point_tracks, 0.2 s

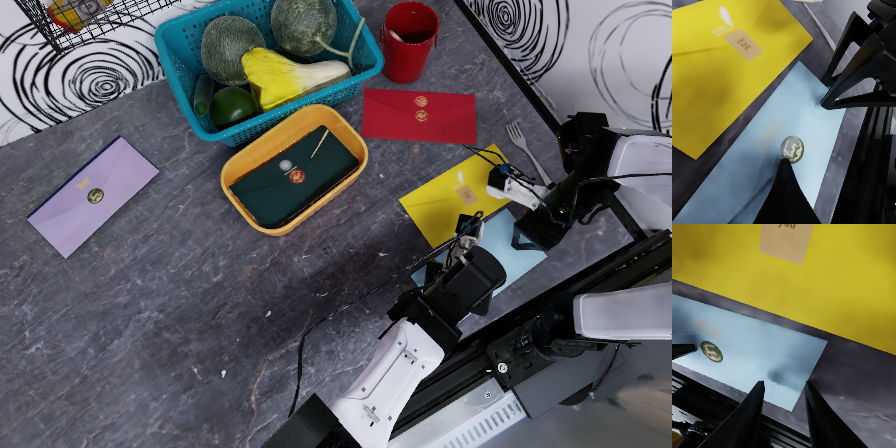R 329 21 753, -17 46 87, 68 -59 44, 42. L 230 80 736, 52 -22 83, 85 21 -48, 0. Camera 743, 0 -30 -96
0: (567.8, 201.8, 0.648)
1: (515.5, 247.1, 0.739)
2: (532.5, 225.8, 0.766)
10: (449.8, 295.8, 0.636)
11: (476.7, 272.5, 0.731)
12: (465.0, 269.4, 0.740)

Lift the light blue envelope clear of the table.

0: (571.8, 215.5, 0.645)
1: (506.1, 249.8, 0.736)
2: (522.9, 229.4, 0.765)
10: (442.9, 300.4, 0.654)
11: (466.1, 280.5, 0.754)
12: (454.8, 277.6, 0.763)
